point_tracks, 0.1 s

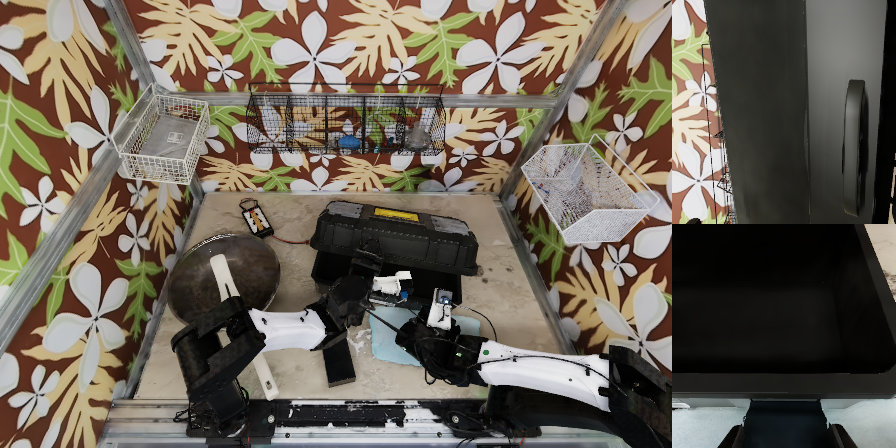R 245 230 827, 17 -33 93, 98 16 -12, 43. L 89 59 785, 33 -73 59, -6 61 79, 72. Camera 887, 0 -63 -78
0: (437.1, 345.1, 0.715)
1: (419.0, 311.1, 0.831)
2: (443.9, 315.9, 0.823)
10: (358.3, 290.1, 0.714)
11: (369.9, 257.9, 0.821)
12: (375.5, 237.1, 0.749)

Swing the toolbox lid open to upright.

0: (436.3, 345.2, 0.713)
1: (425.3, 313.3, 0.827)
2: (433.2, 314.5, 0.825)
10: (358.7, 282.3, 0.699)
11: (372.1, 246.8, 0.799)
12: (375.2, 226.8, 0.722)
